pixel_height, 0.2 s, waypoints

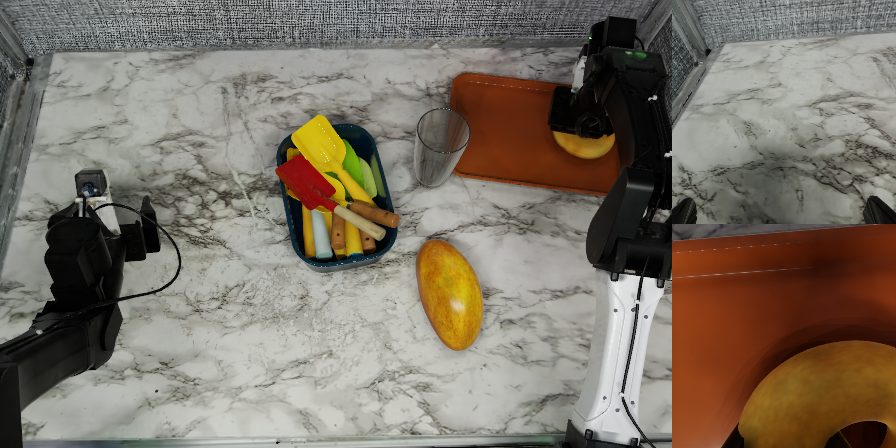R 405 860 569, 6 96 28, 98 0 -22, 34. L -333 776 372, -17 42 89, 98 12 13, 91. Camera 881, 0 91 41, 100 0 0

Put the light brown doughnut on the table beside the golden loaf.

R571119049501500499478 L112207105
